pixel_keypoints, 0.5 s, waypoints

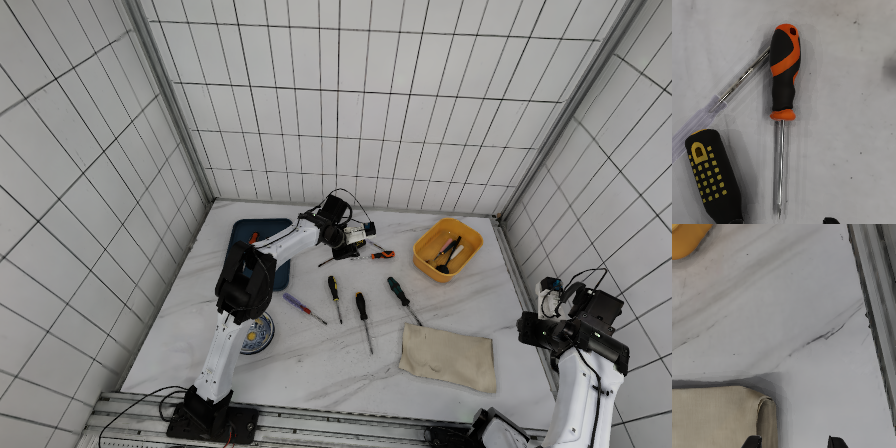R 451 239 712, 13 15 98, 97 20 -16, 30. L 59 81 968, 55 35 75, 18 84 -52, 35. Camera 857, 2 -67 -74

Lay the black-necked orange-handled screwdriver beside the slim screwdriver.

R720667500677646501703655500 L500517497524547493520521497
